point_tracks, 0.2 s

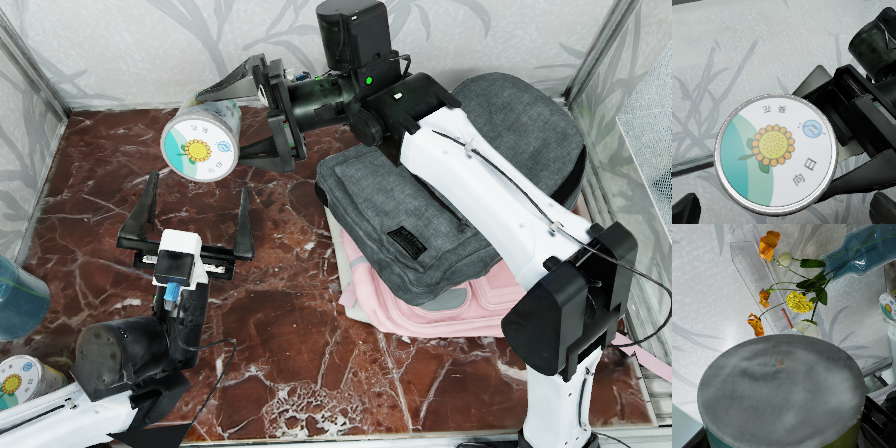R -133 -110 534, -97 24 5, 22 78 59, 76. L -153 -36 517, 17 -99 -1, 97 16 19, 93. Camera 789, -2 -48 -87
0: (321.2, 102.4, 0.528)
1: (204.7, 89.1, 0.506)
2: (235.3, 163.9, 0.562)
10: (181.8, 297.4, 0.518)
11: (249.8, 200.5, 0.527)
12: (146.7, 182.9, 0.506)

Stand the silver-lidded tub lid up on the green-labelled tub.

0: (320.3, 103.7, 0.531)
1: (205.4, 92.9, 0.512)
2: (234.7, 163.9, 0.564)
10: (181.0, 297.8, 0.516)
11: (249.6, 200.7, 0.524)
12: (145.5, 182.7, 0.503)
